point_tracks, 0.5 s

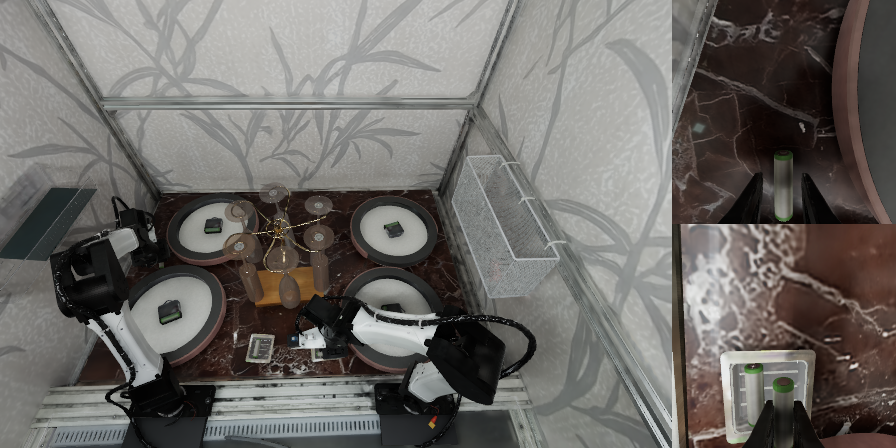R -27 329 849, -25 51 83, -12 -86 49, 14. L -592 115 1021, -21 33 92, 91 -26 31, 29. Camera 904, 1 -63 -78
0: (336.9, 333.6, 0.749)
1: (326.9, 349.1, 0.840)
2: (325.6, 336.4, 0.857)
10: (145.6, 249.3, 0.910)
11: (166.5, 256.4, 1.028)
12: (150.5, 260.8, 1.013)

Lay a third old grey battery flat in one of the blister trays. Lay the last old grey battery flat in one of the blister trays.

0: (335.2, 335.0, 0.764)
1: (325.8, 346.9, 0.860)
2: (325.1, 339.5, 0.869)
10: (147.2, 252.5, 0.916)
11: (168.0, 259.7, 1.033)
12: (152.1, 264.1, 1.018)
